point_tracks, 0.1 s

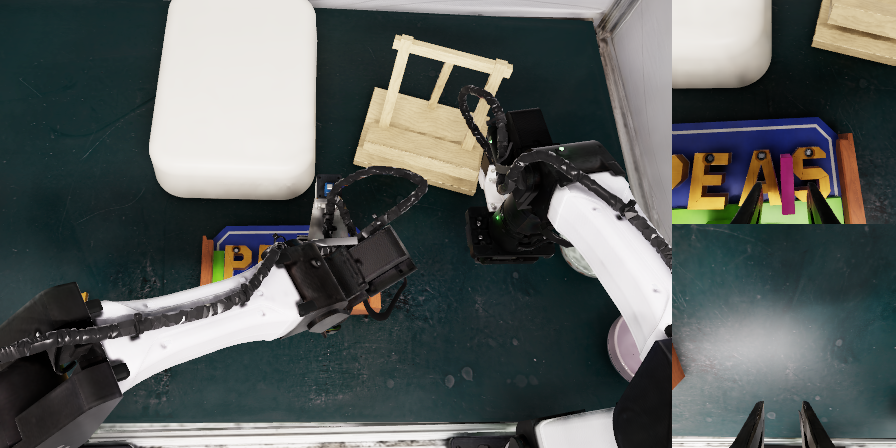R 209 41 817, -7 38 92, 100 -1 8, 26. L -13 35 816, -2 -24 97, 100 4 3, 32. Camera 860, 7 -38 -92
0: (520.7, 220.2, 0.706)
1: (472.9, 254.7, 0.815)
2: (506.0, 254.3, 0.819)
10: (326.7, 279.2, 0.700)
11: (345.5, 250.4, 0.817)
12: (307.1, 249.1, 0.815)

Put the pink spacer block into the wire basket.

0: (520.7, 220.3, 0.706)
1: (473.1, 254.7, 0.815)
2: (505.8, 254.2, 0.819)
10: (329.2, 282.5, 0.713)
11: (346.5, 254.0, 0.830)
12: (309.1, 253.1, 0.829)
